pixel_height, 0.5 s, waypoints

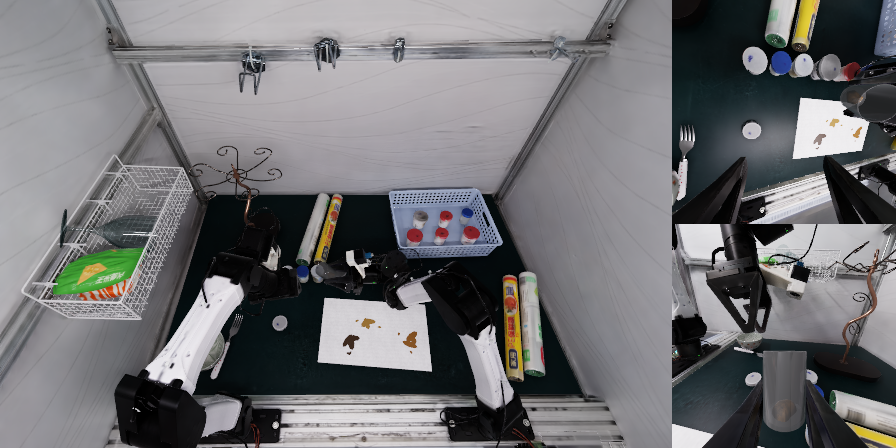R -27 764 425, -99 -10 -7, -7 -6 100, 36. L -140 733 360, 28 92 27, 95 -30 2, 79. Camera 905, -1 78 62, 100 1 0

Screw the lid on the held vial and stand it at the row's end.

R329274140500500500487 L277311085459438524495
